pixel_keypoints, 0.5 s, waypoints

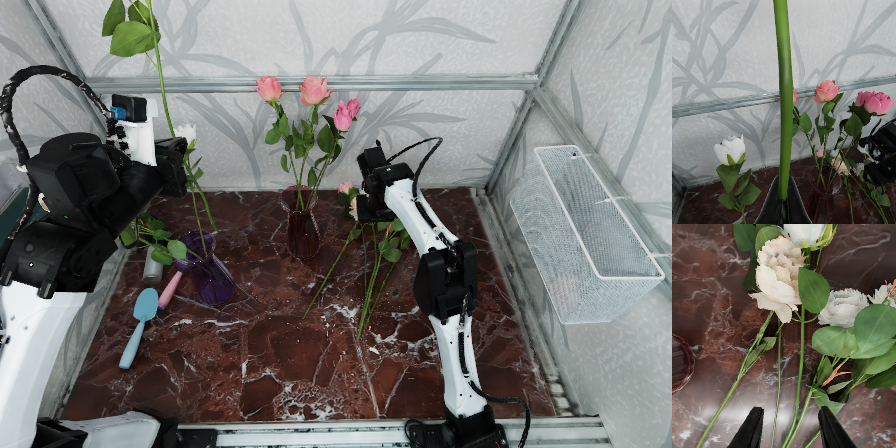R 100 -18 979, -4 31 95, 100 -4 5, 39. L -253 -128 583, 24 -67 70, 97 21 -14, 3. Camera 882, 0 -63 -78

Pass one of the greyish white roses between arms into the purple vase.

R545470508528497507552496505 L297448500350384501340381500
